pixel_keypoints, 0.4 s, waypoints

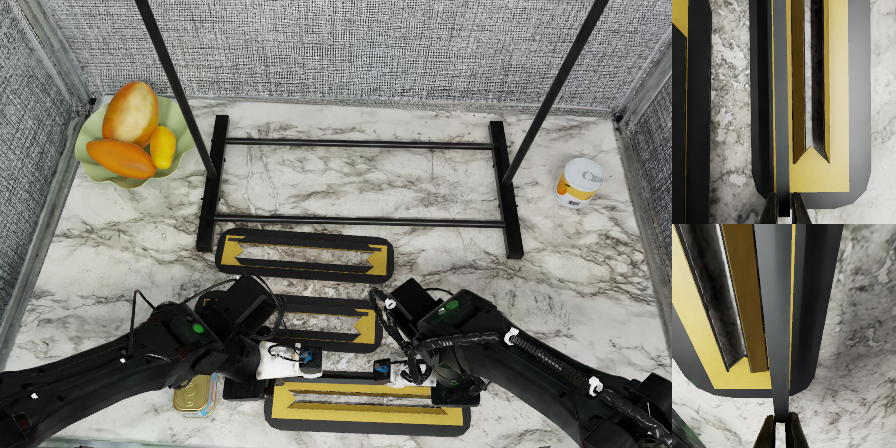R 185 246 837, 23 50 84, 5 -86 50, 7. L -92 237 838, 42 47 78, -4 87 -50, 7. Camera 893, 0 -50 -87

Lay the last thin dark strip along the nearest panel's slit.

R614712515618755514617734512 L400703519441745518443724515
